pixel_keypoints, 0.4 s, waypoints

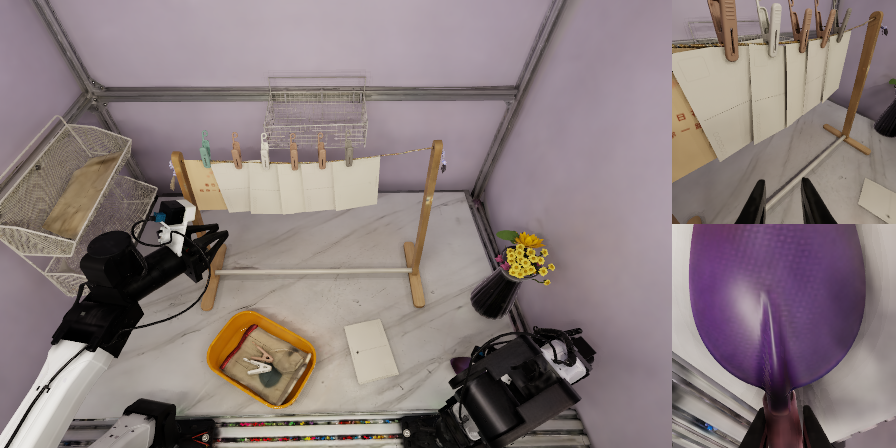R 403 393 799, 0 63 77, 62 -61 50, 23. L -231 18 668, 61 -48 63, 78 48 -40, 23. Camera 888, 1 -63 -77

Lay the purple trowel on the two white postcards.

R695724485669757489674737485 L325565500390523499374505502
